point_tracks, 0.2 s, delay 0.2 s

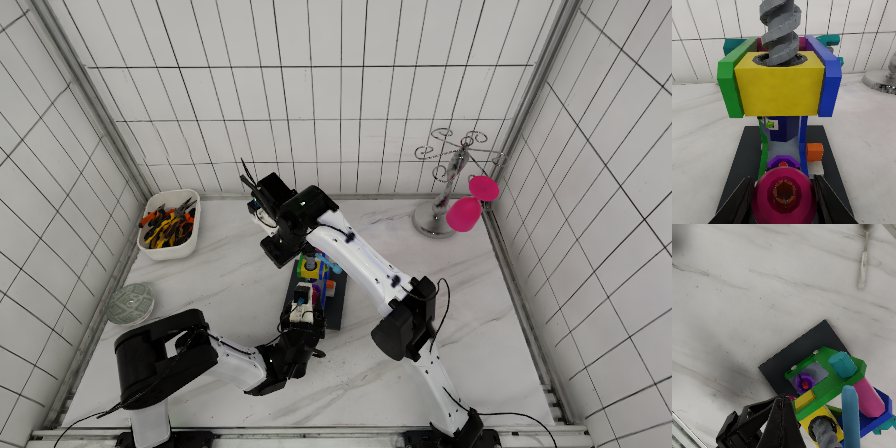R -123 64 814, -30 37 88, 69 -55 47, 0. L -64 182 878, 13 -60 79, 99 9 -9, 41. Camera 893, -1 -65 -76
0: (291.8, 234.2, 0.709)
1: (278.4, 254.9, 0.810)
2: (285.1, 249.8, 0.819)
10: (299.5, 340.4, 0.784)
11: (322.1, 299.7, 0.876)
12: (297.6, 296.9, 0.881)

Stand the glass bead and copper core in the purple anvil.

0: (291.8, 234.0, 0.709)
1: (278.3, 254.8, 0.810)
2: (285.1, 249.6, 0.819)
10: (301.2, 329.6, 0.803)
11: (315.1, 290.4, 0.897)
12: (307.2, 289.5, 0.899)
